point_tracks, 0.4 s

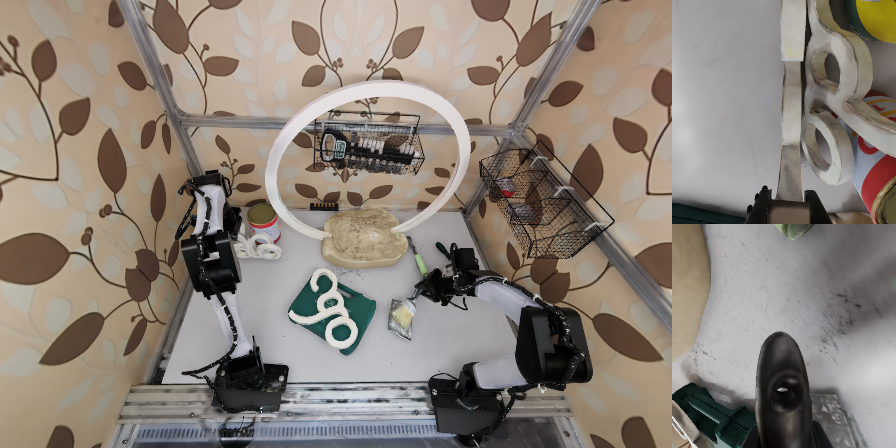R 286 219 932, -51 28 82, 55 83 6, 25. L -339 37 927, 0 57 82, 4 -82 57, 17. Camera 909, 4 -66 -75
0: (450.9, 285.8, 0.834)
1: (417.3, 283.7, 0.931)
2: (424.3, 294.5, 0.934)
10: (223.0, 213.7, 0.828)
11: (236.3, 230.4, 0.937)
12: (233.6, 239.9, 0.916)

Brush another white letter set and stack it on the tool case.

0: (450.9, 285.8, 0.834)
1: (418.0, 285.0, 0.931)
2: (423.4, 293.4, 0.933)
10: (223.9, 223.2, 0.726)
11: (249.6, 232.3, 0.839)
12: (248.7, 238.7, 0.833)
